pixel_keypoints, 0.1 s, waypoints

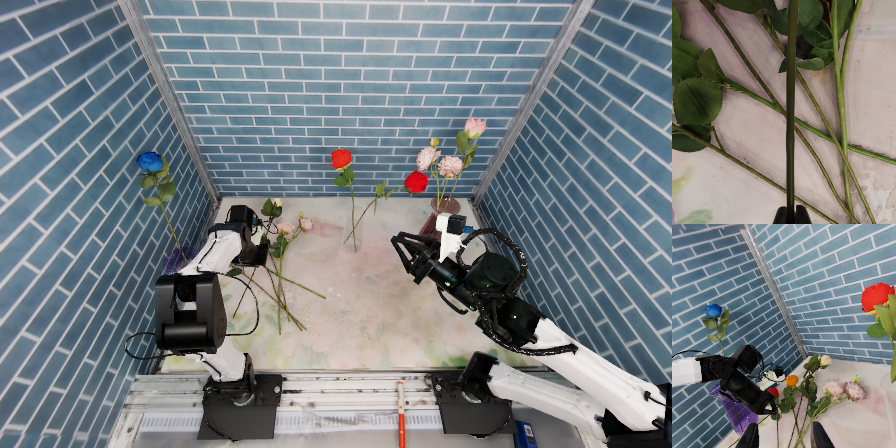R 141 34 599, -72 -58 39, 61 -24 76, 28. L -255 123 895, 2 40 92, 100 6 -5, 4. Camera 876, 1 -65 -76

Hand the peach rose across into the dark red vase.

R604575495555517490564514496 L413537426431553437426552438
